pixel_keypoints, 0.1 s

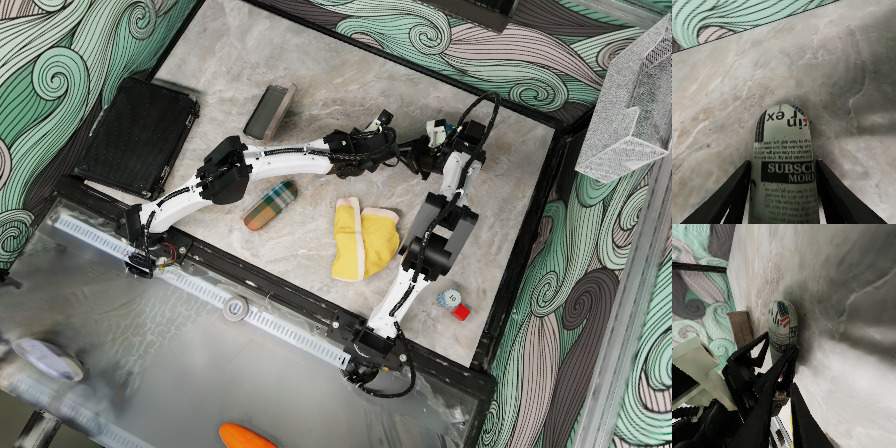R 156 -184 1016, -71 -31 64, 45 50 74, 18. L 89 -216 1067, 25 -43 87, 83 55 3, 63. Camera 1010, 0 -24 -97

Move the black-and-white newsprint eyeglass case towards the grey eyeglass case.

R601407500558388503562399497 L523394503547391503516361503
